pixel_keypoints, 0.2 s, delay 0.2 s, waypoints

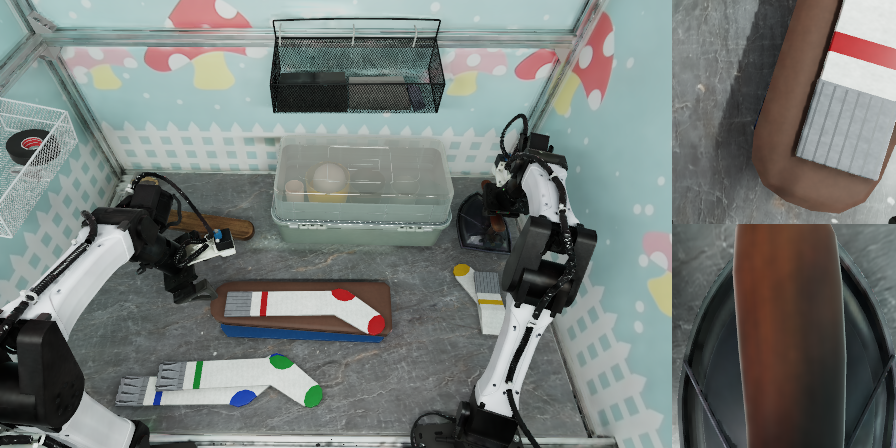R 383 -31 987, -5 31 95, 99 10 2, 27. L -264 107 824, 39 43 81, 31 77 -56, 90. Camera 871, 2 -61 -79

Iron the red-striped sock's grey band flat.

R671461537649488533657489532 L345544493382619488382554491
